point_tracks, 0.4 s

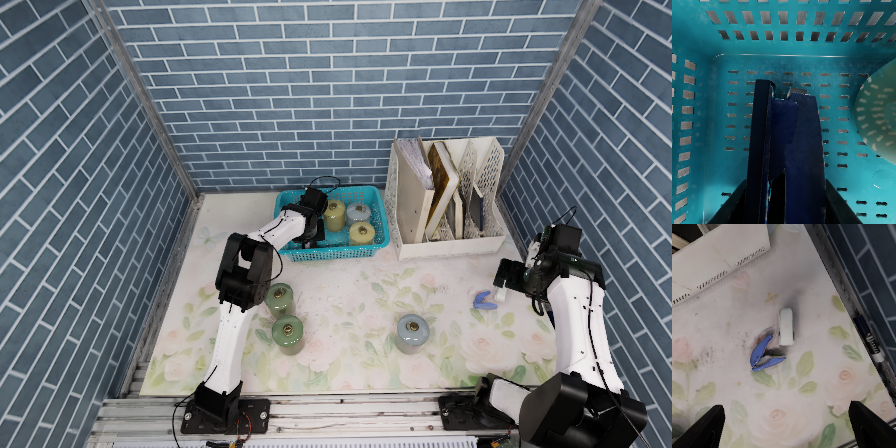R 452 151 781, 19 28 94, 91 31 -27, 90. L -92 37 1074, -4 21 98, 99 -9 6, 45. Camera 883, -2 -63 -78
0: (540.4, 279.6, 0.668)
1: (496.5, 277.4, 0.796)
2: (544.3, 293.6, 0.766)
10: (307.2, 227.9, 0.956)
11: (318.4, 234.1, 1.076)
12: (299.3, 235.8, 1.072)

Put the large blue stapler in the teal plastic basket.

0: (540.3, 279.7, 0.668)
1: (496.5, 277.5, 0.796)
2: (544.2, 293.7, 0.766)
10: (306.4, 227.3, 0.960)
11: (315.2, 232.9, 1.079)
12: (301.1, 234.1, 1.076)
